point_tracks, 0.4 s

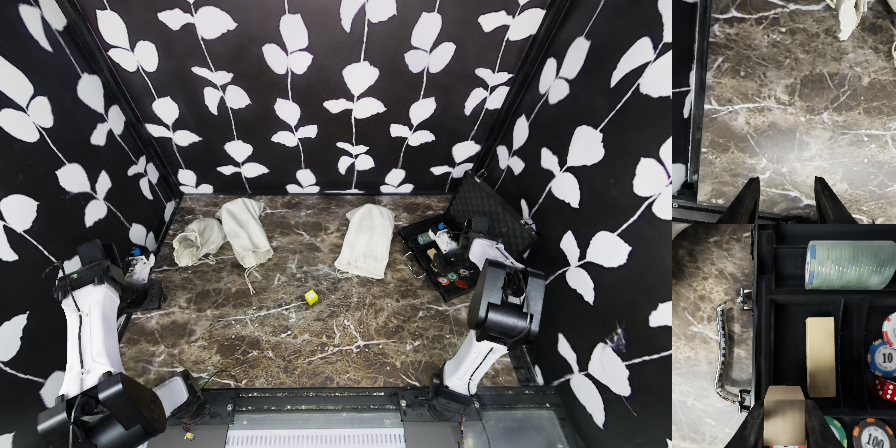R 328 124 955, -20 26 94, 92 -28 27, 25. L -454 190 750, -5 35 94, 99 -12 10, 40. Camera 877, 1 -63 -77
0: (461.1, 256.9, 0.841)
1: (432.8, 265.0, 0.948)
2: (444.6, 260.5, 0.961)
10: (125.7, 293.6, 0.637)
11: (167.2, 298.1, 0.753)
12: (142.0, 301.5, 0.746)

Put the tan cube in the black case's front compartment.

0: (462.2, 251.9, 0.841)
1: (434.0, 258.5, 0.950)
2: (444.2, 254.4, 0.960)
10: (125.8, 293.7, 0.637)
11: (167.4, 298.2, 0.753)
12: (142.0, 301.7, 0.747)
